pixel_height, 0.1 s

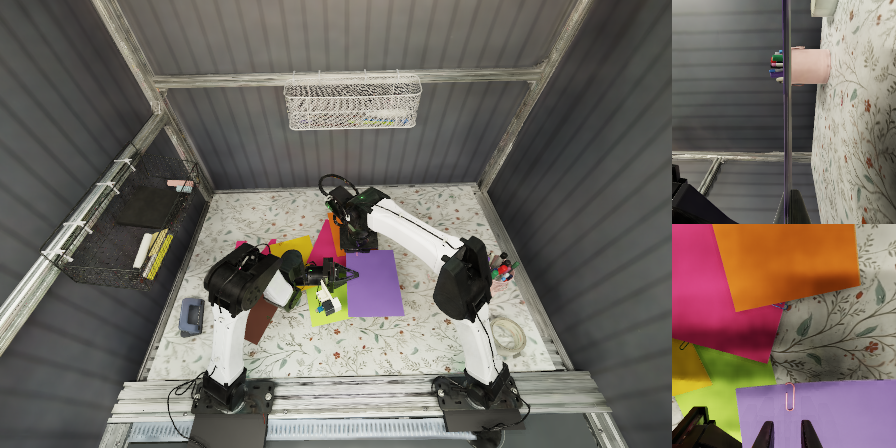R 42 680 437, 0 98 19, 100 0 1, 17. L 31 714 368, 100 1 1, -1 100 -2, 0. Camera 821, -2 79 62, 100 3 0

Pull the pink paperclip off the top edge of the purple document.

R358250136500502500499 L354275107500500500499
